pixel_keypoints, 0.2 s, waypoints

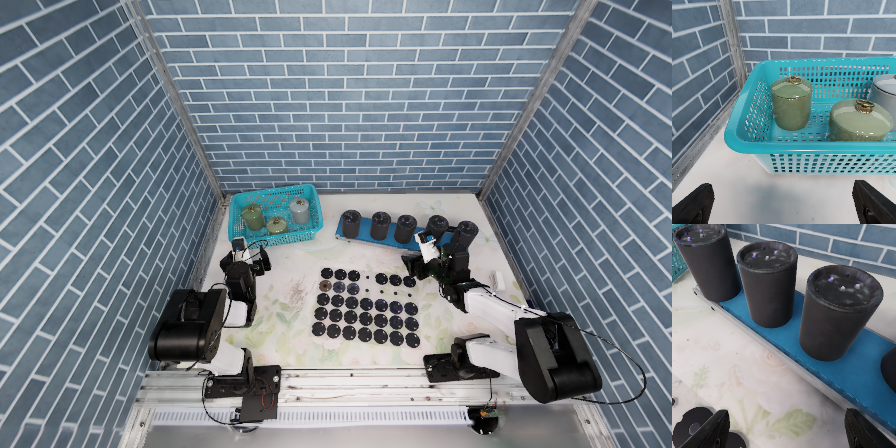R 260 101 909, -36 -30 88, 90 -36 25, 73. L -296 92 907, -23 -60 76, 97 -16 16, 90. Camera 883, -1 -63 -78

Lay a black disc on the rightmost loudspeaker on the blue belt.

R595568495558562489573544495
